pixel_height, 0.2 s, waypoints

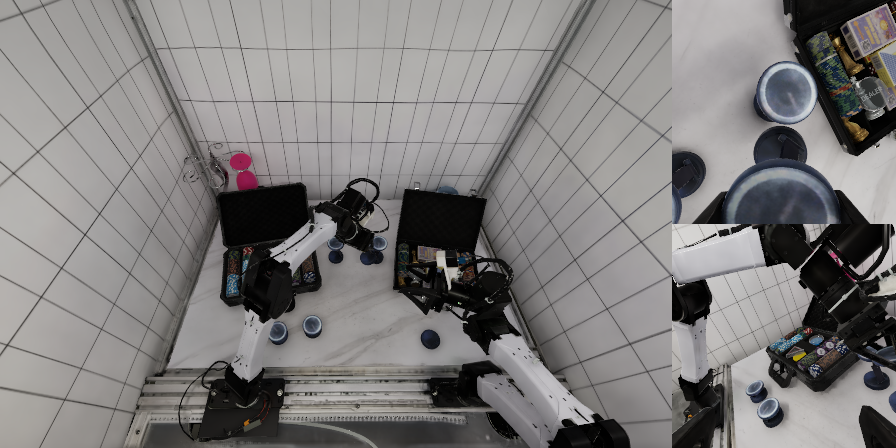R 192 629 339, -93 0 36, 34 34 88, 92. L 93 733 529, 46 86 22, 76 -25 -60, 61. Camera 892, 0 77 64, 100 0 0

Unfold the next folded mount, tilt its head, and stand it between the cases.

R409279262499500500501 L359251129496501522459
